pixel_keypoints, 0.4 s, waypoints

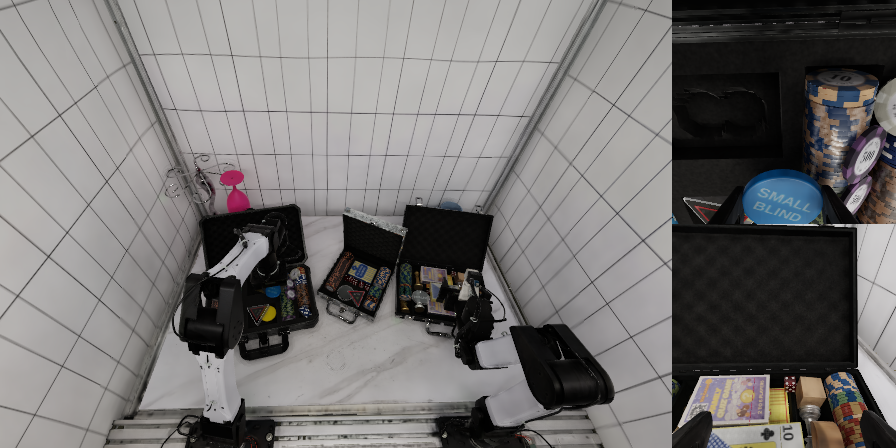R 385 186 889, 21 -55 81, 98 14 -16, 93. L -195 199 890, -3 69 72, 98 -13 16, 47. Camera 877, 2 -68 -73

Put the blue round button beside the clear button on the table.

R629635500 L446575450459608450441607463
